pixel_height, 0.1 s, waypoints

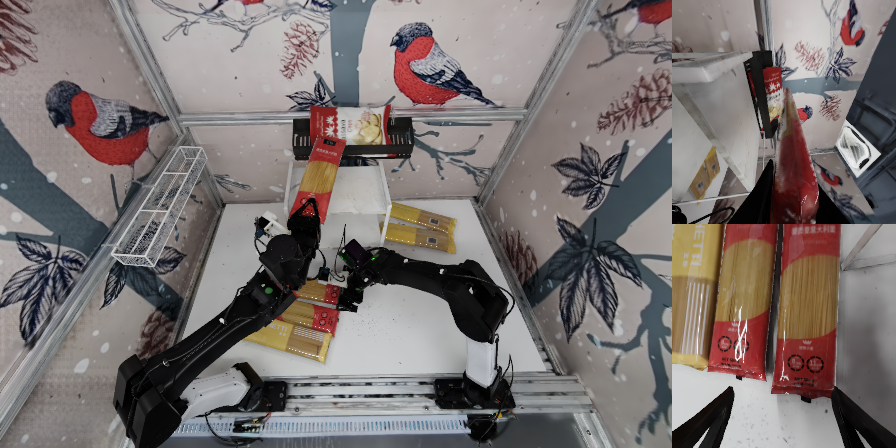R 7 832 390, -45 89 3, 15 4 99, 94. L -65 486 457, 17 -11 98, 2 -99 -11, 26. Camera 900, -1 77 64, 100 1 0

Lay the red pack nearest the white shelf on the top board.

R333289061505504504501 L307203415494486498474
